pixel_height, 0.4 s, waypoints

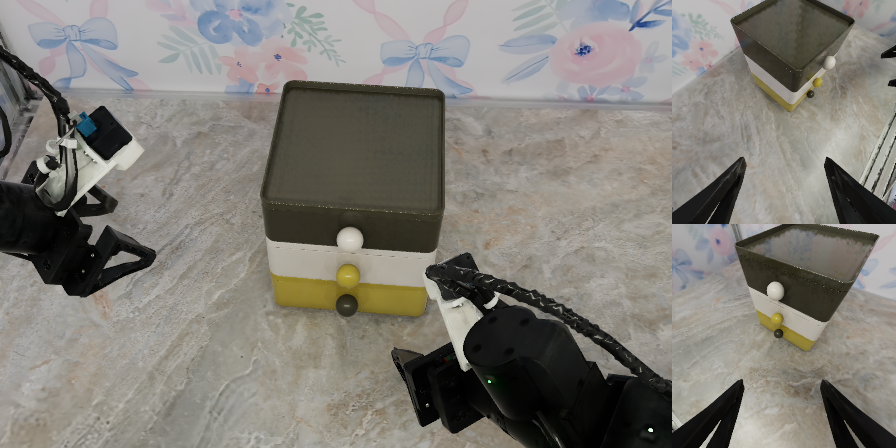R 96 601 319, -40 57 71, 87 0 49, 80. L -212 530 403, 56 72 41, 61 -2 -79, 79. Camera 778, -1 79 61, 100 1 0

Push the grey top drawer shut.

done
